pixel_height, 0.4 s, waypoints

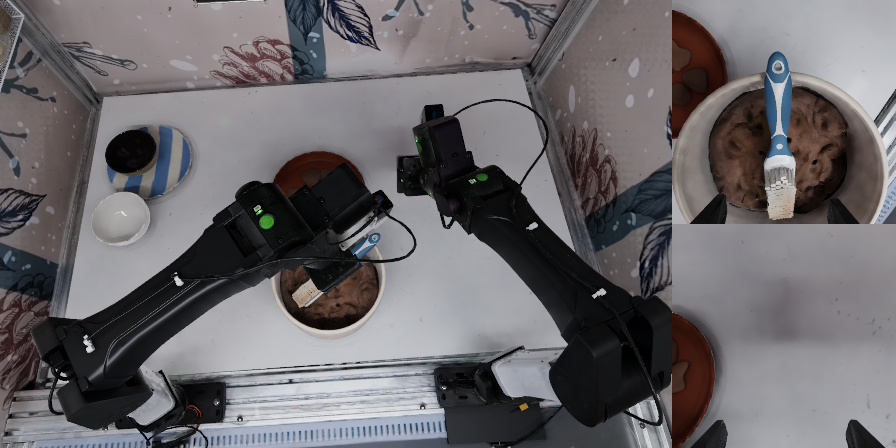R 155 672 375, -3 78 63, 100 -1 7, 67. L -10 602 181, 24 96 16, 55 0 -83, 59. Camera 840, -1 93 36, 100 1 0

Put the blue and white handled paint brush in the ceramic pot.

R423167169500500500501 L275254245494505499510
